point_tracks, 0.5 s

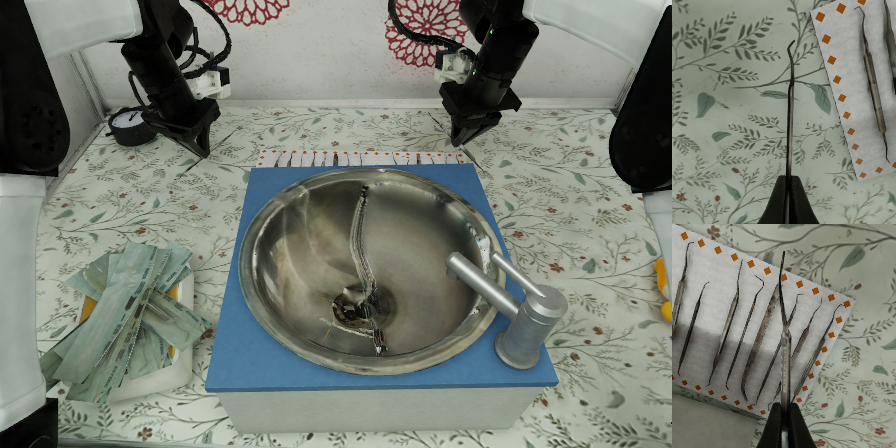R 198 -138 659, -11 54 83, 95 -19 25, 5. L -225 -124 686, 13 57 81, 91 26 -33, 2. Camera 486, -2 -70 -72
0: (491.3, 74.4, 0.559)
1: (452.8, 138.9, 0.656)
2: (466.5, 136.7, 0.662)
10: (168.2, 89.9, 0.588)
11: (206.7, 151.2, 0.682)
12: (196.0, 148.5, 0.689)

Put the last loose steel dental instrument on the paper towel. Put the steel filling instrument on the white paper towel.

0: (425.0, 88.0, 0.571)
1: (401.8, 145.6, 0.674)
2: (413.9, 146.1, 0.674)
10: (214.4, 87.3, 0.582)
11: (241.8, 145.5, 0.683)
12: (230.1, 144.8, 0.685)
